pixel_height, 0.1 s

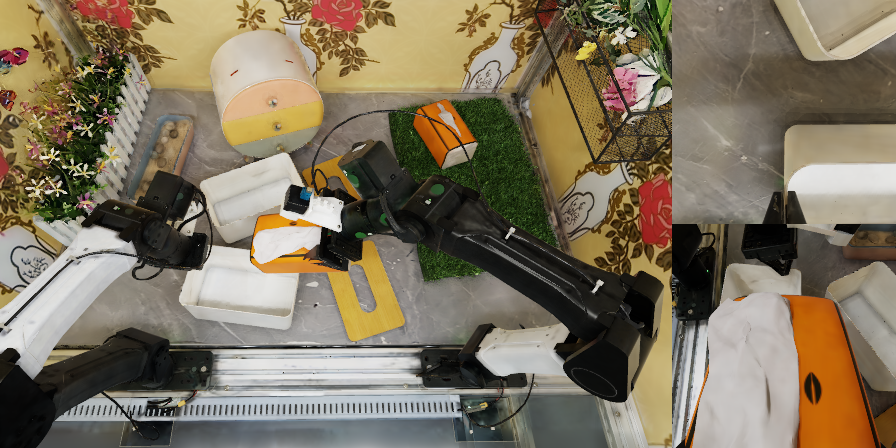R -32 604 285, -72 69 5, 7 0 100, 78. L -269 733 301, 2 98 20, 99 0 -11, 2. Camera 846, 2 89 46, 100 -2 0

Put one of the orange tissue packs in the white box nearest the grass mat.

R310238241500499500480 L210248112507495493498
